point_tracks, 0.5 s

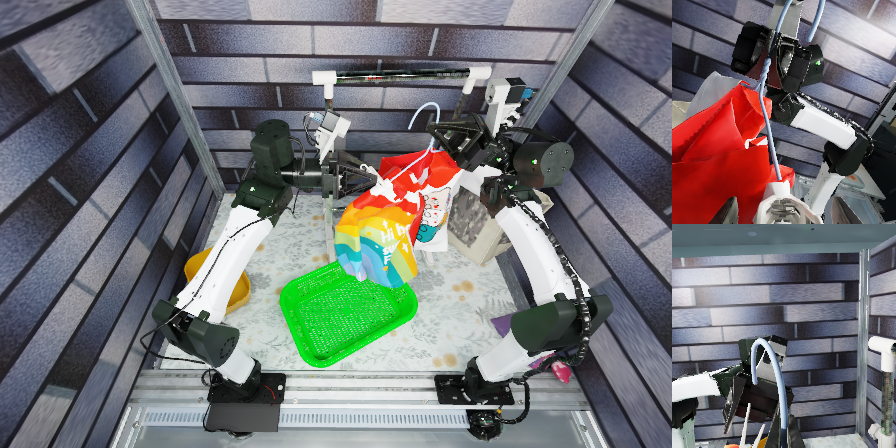R 178 -172 484, -94 -26 -20, 7 -75 65, 4. L 64 -97 520, 100 3 -4, -5 49 -87, 56. Camera 865, 2 -62 -78
0: (490.6, 149.3, 0.508)
1: (436.3, 131.6, 0.476)
2: (434.1, 124.7, 0.492)
10: (307.5, 172.7, 0.525)
11: (370.5, 181.0, 0.487)
12: (368.1, 167.9, 0.553)

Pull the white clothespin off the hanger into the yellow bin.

0: (490.5, 149.4, 0.508)
1: (436.0, 131.2, 0.478)
2: (434.2, 125.4, 0.491)
10: (307.4, 172.8, 0.525)
11: (369.6, 177.1, 0.506)
12: (368.6, 171.4, 0.535)
